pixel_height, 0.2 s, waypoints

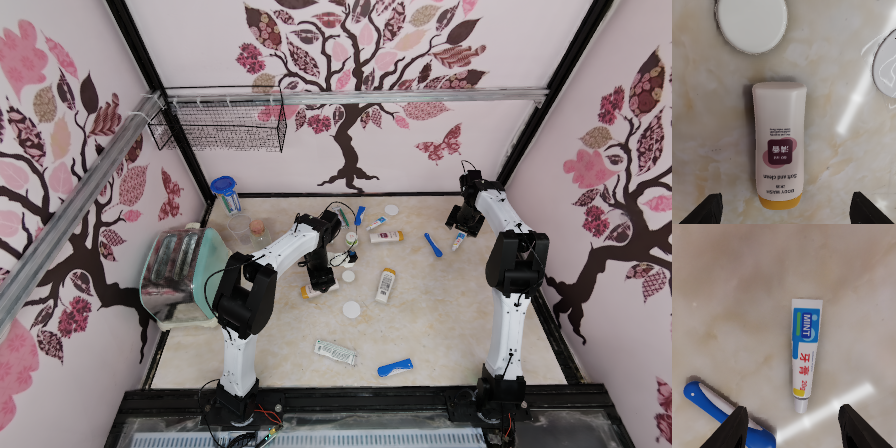R 411 807 635, 11 97 21, 84 2 -54, 54. L -56 811 455, 3 100 -1, 29 -2 -96, 74. Camera 881, -1 77 64, 100 1 0

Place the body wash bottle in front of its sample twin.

R461233069496504500499 L319279068502500505500
